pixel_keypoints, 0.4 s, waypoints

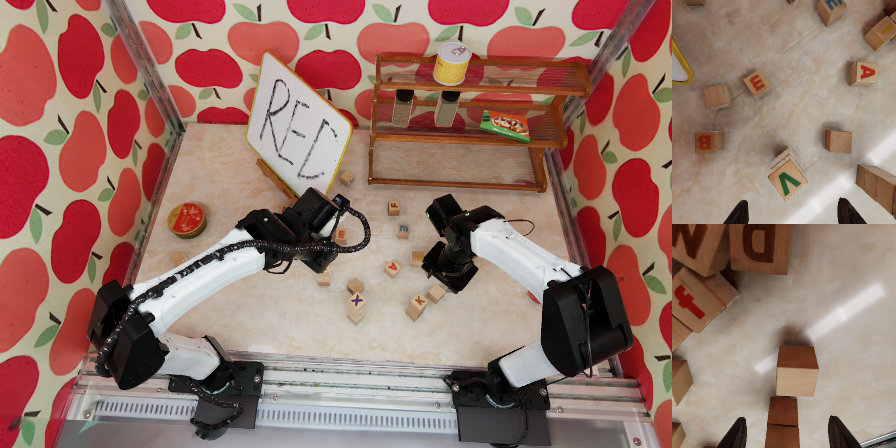R 238 131 936, -5 53 85, 74 58 -32, 48. L -28 52 872, 30 13 94, 75 57 -32, 48. Camera 955, -1 -51 -86

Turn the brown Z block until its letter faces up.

R617558521589579519616610514 L462523488496546488475520488
